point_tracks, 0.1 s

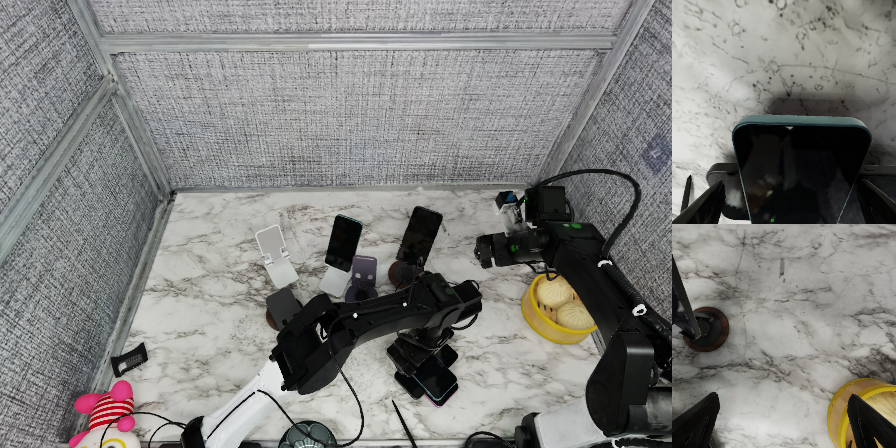R 357 56 879, -9 12 99, 98 -14 11, 91. L 174 289 877, -2 67 74, 76 -47 44, 91. Camera 896, -1 -64 -77
0: (529.1, 245.9, 0.760)
1: (474.2, 253.5, 0.873)
2: (521.9, 245.9, 0.885)
10: (425.5, 330.2, 0.788)
11: (432.0, 340.6, 0.901)
12: (397.9, 372.1, 0.852)

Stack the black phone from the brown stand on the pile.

0: (529.2, 245.9, 0.760)
1: (474.1, 253.4, 0.873)
2: (522.0, 245.8, 0.885)
10: (426.6, 322.7, 0.762)
11: (431.9, 334.5, 0.877)
12: (395.9, 365.6, 0.827)
